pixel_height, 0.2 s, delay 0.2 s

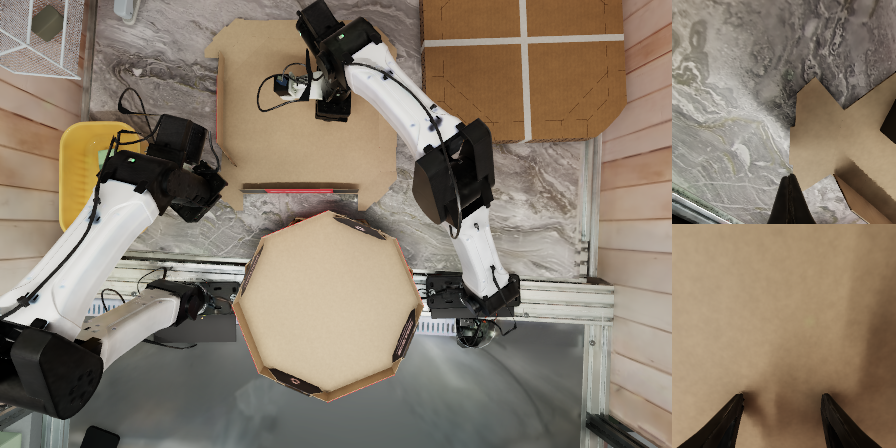R -22 723 275, -19 98 1, 3 -1 100, 59. L -259 692 70, 0 100 -1, 69 1 73, 0. Camera 739, 0 100 2, 100 0 0

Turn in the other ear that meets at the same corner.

R327107001498502500501 L236213045501502500500
